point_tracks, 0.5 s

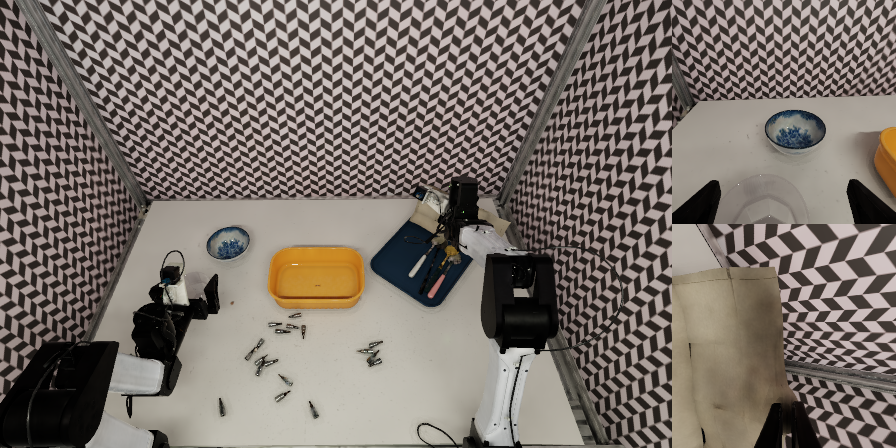R 325 -66 1011, 26 -35 90, 31 -85 -42, 8. L -330 129 879, 6 -66 75, 100 4 -5, 93. Camera 882, -1 -65 -76
0: (458.3, 214.1, 0.903)
1: (454.3, 204.1, 1.017)
2: (459.0, 195.0, 1.006)
10: (175.1, 322.9, 0.789)
11: (218.5, 280.1, 0.876)
12: (171.1, 278.0, 0.882)

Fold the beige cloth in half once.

0: (458.2, 216.5, 0.908)
1: (454.4, 206.1, 1.021)
2: (457.7, 199.6, 1.013)
